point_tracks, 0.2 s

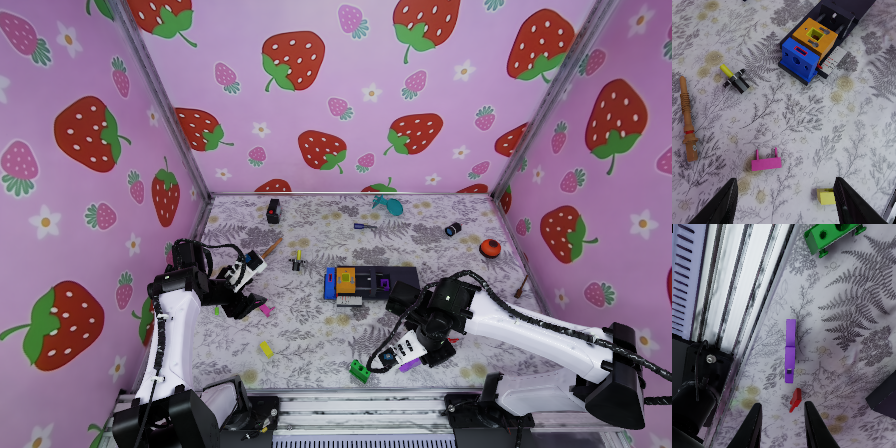R 198 298 711, 1 68 74, -41 -67 62, 30. L -203 168 769, 53 16 83, 61 61 -51, 67. Camera 883, 0 -64 -77
0: (433.0, 330.7, 0.622)
1: (427.9, 362.4, 0.695)
2: (415.4, 342.6, 0.726)
10: (213.7, 292.2, 0.670)
11: (263.5, 303.9, 0.747)
12: (247.0, 278.8, 0.792)

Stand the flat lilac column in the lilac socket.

0: (426.8, 338.0, 0.640)
1: (424.8, 362.9, 0.722)
2: (413.7, 343.3, 0.750)
10: (213.8, 292.7, 0.670)
11: (263.7, 304.2, 0.748)
12: (247.0, 279.3, 0.792)
